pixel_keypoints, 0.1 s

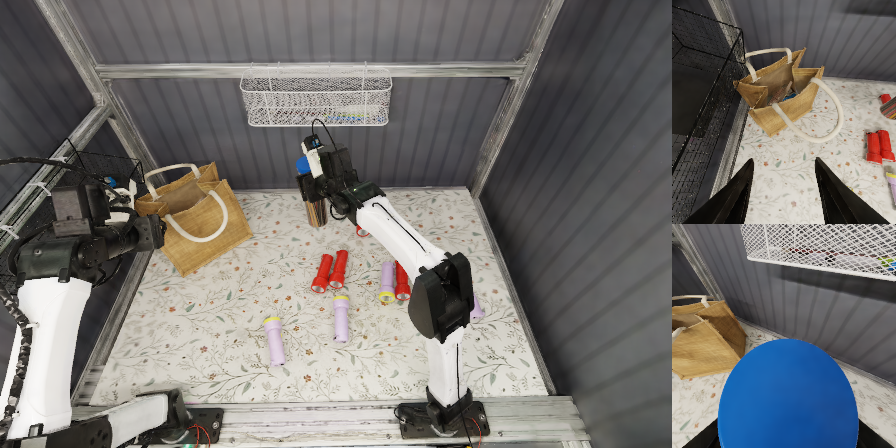R -64 -123 852, -45 -31 84, 86 -40 31, 64. L -405 9 697, -7 -16 99, 99 -10 6, 59. Camera 872, -1 -64 -77

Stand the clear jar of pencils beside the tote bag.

R474461535445446525459436512 L279523500332504500292509499
